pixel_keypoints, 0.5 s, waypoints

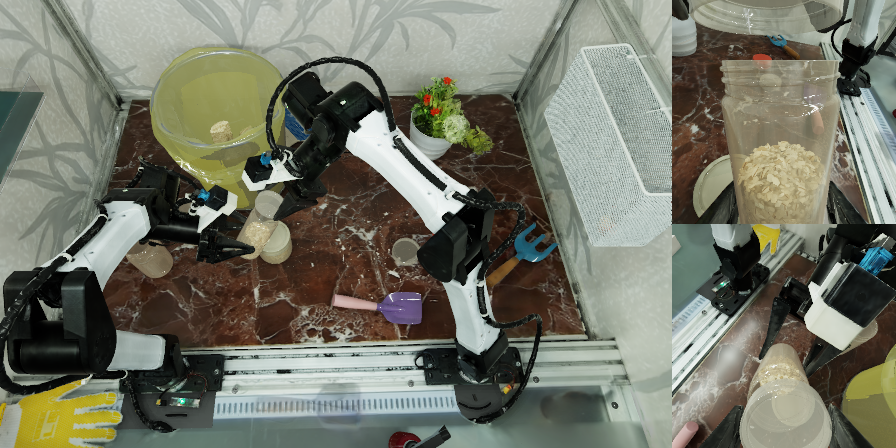R -114 -39 732, -66 62 42, -53 -79 31, 56. L -171 26 799, 93 16 34, 10 78 -62, 54. Camera 887, 1 -46 -89

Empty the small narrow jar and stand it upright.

R504400535468475552459453535 L348505499412530516413510484
